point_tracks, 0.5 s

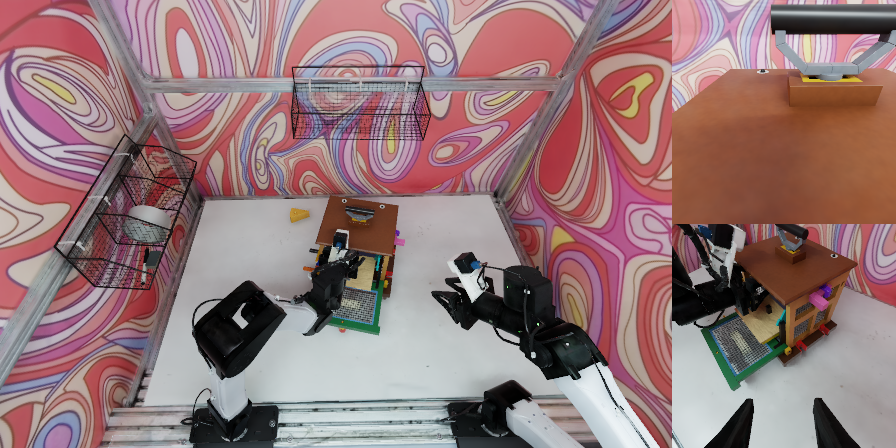R 238 144 715, -56 -18 81, 77 -49 42, 43. L 25 55 897, 21 -70 68, 98 16 -14, 45. Camera 905, -1 -63 -77
0: (495.4, 310.7, 0.617)
1: (434.4, 297.3, 0.702)
2: (452.4, 281.0, 0.728)
10: (335.9, 279.1, 0.816)
11: (356.6, 245.7, 0.893)
12: (333.6, 241.8, 0.902)

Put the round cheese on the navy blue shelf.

0: (495.4, 310.7, 0.617)
1: (434.4, 297.3, 0.702)
2: (452.3, 281.0, 0.728)
10: (337.2, 275.8, 0.827)
11: (349.8, 241.7, 0.906)
12: (342.8, 240.5, 0.909)
